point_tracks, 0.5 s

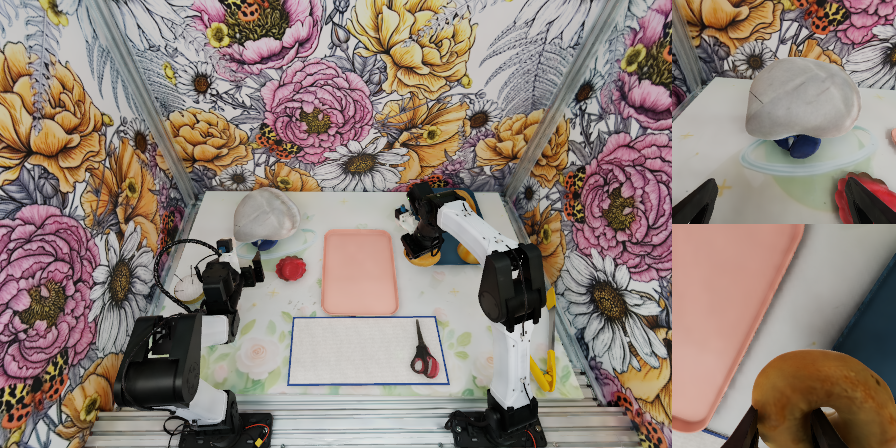R 227 85 969, -7 53 85, 89 -36 29, 35. L -263 91 927, -1 -56 83, 100 -7 -3, 93. Camera 886, -1 -65 -76
0: (426.8, 232.5, 0.867)
1: (406.7, 257.1, 0.961)
2: (422.1, 249.9, 0.977)
10: (230.2, 288.2, 0.828)
11: (261.2, 255.7, 0.925)
12: (220.9, 258.3, 0.929)

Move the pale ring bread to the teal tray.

0: (447.4, 215.1, 0.879)
1: (424.8, 236.8, 0.980)
2: (439.8, 232.1, 0.991)
